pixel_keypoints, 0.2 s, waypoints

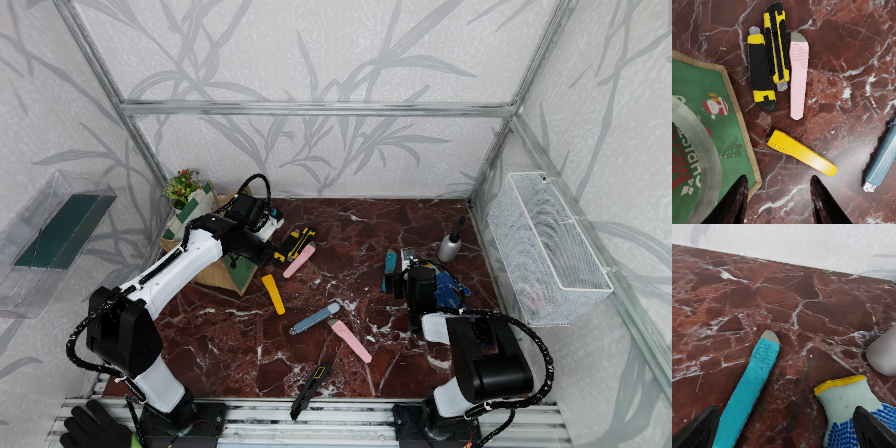R 210 142 975, 1 -38 93, 99 -12 -6, 95. L -197 79 898, 17 27 95, 84 47 -28, 44. Camera 929, 0 -63 -78

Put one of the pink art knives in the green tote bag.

R578605500 L415531514445549512425531515
